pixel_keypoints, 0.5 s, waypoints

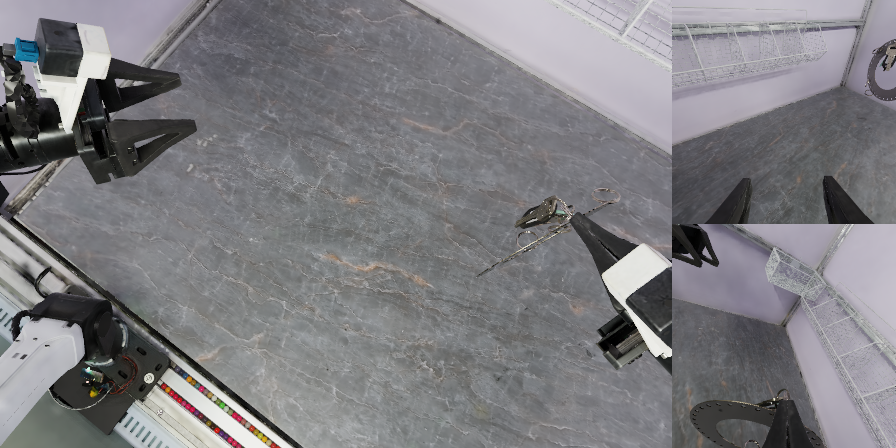R 192 5 386, -53 -73 43, 68 -67 -30, 2. L -159 -116 489, 92 -27 29, 35 89 -29, 50. Camera 769, 0 -27 -96

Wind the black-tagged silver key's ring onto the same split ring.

R895776539785597578802579593 L201362493345375493327279495
